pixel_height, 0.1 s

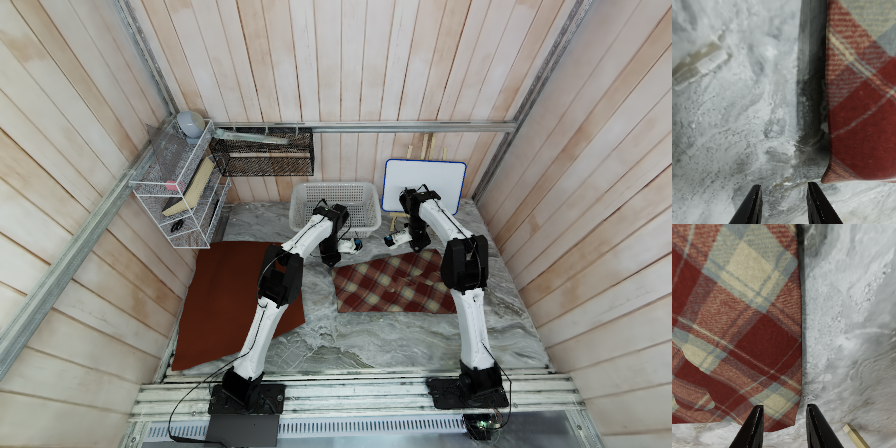R 292 843 581, 17 99 -1, -14 4 99, 30. L -27 868 538, 0 100 -1, 19 -1 -98, 29. Camera 902, 0 77 64, 100 1 0

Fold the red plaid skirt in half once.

R406247060502498511501 L338260039505503492501
